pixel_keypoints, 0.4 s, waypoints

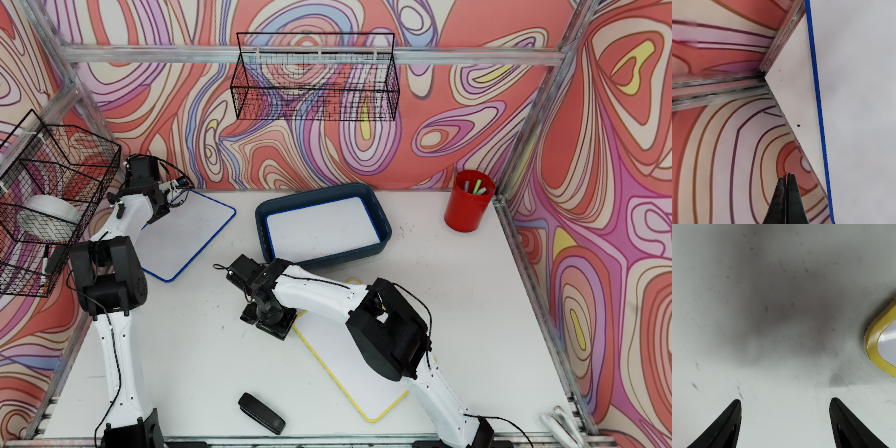R -161 240 911, -21 57 80, 90 43 -7, 63. L -531 -52 1088, -50 3 86, 50 82 26, 0. Camera 883, 0 -65 -76

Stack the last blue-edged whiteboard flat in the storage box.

R435622500415640500448665500 L316481539308493526302485524
